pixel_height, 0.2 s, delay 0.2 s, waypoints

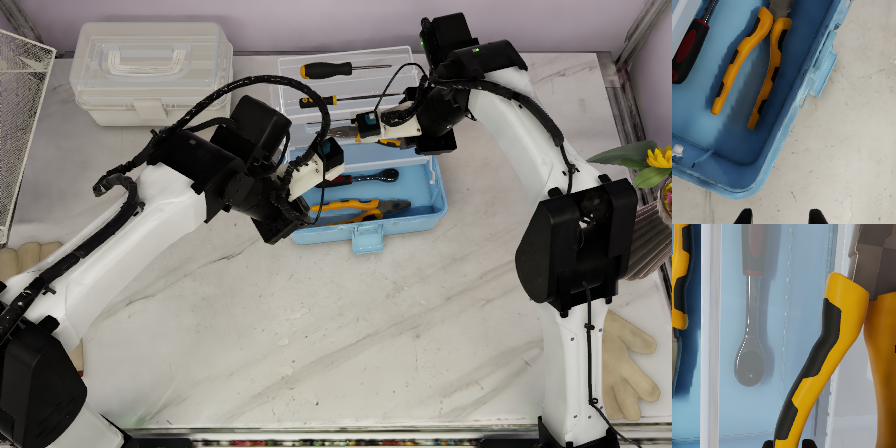R 116 747 481, -32 93 16, -18 -23 96, 12. L -51 702 326, 40 90 17, 50 -6 -86, 21. Camera 855, 0 91 41, 100 0 0

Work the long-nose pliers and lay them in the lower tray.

R402146088490509501488 L298214153501500500499
